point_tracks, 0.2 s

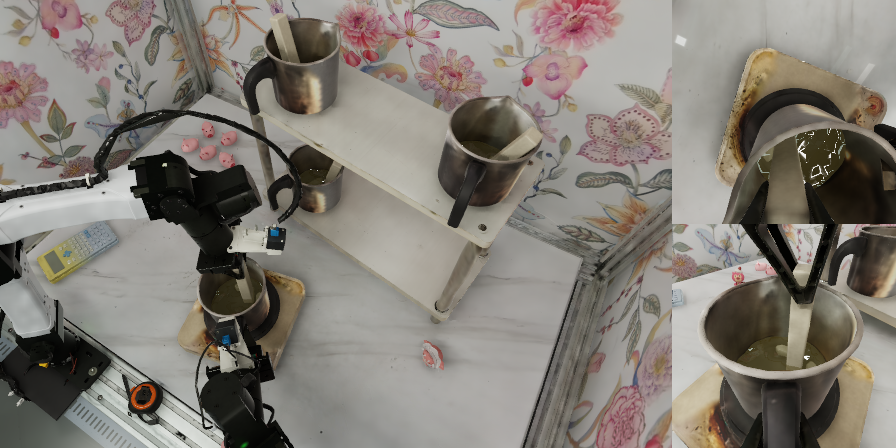R -171 193 775, -22 -60 76, 97 -20 12, 18. L -176 82 798, 22 59 78, 1 79 -61, 23. Camera 880, 0 -55 -84
0: (244.1, 393.3, 0.683)
1: (229.4, 334.9, 0.773)
2: (250.6, 330.0, 0.777)
10: (210.3, 230.8, 0.704)
11: (238.1, 278.9, 0.785)
12: (241.0, 258.8, 0.811)

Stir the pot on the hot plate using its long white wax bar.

0: (244.1, 393.4, 0.683)
1: (234.4, 333.8, 0.774)
2: (245.6, 331.2, 0.776)
10: (187.5, 229.6, 0.700)
11: (218.4, 273.1, 0.787)
12: (222.0, 263.7, 0.798)
